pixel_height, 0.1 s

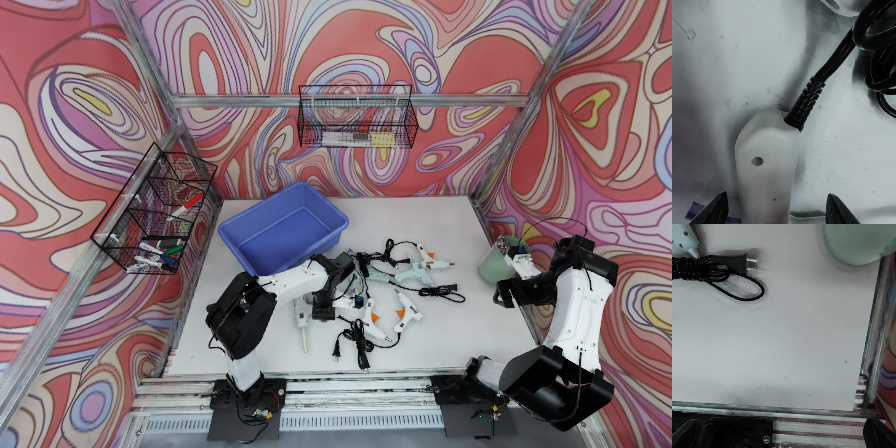R 472 690 309, -2 98 20, 100 0 9, 93. L -39 846 337, -4 100 -3, -4 -3 -100, 59. Camera 886, 0 77 63, 100 0 0

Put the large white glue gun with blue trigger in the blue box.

R515298196 L326312014503501497499
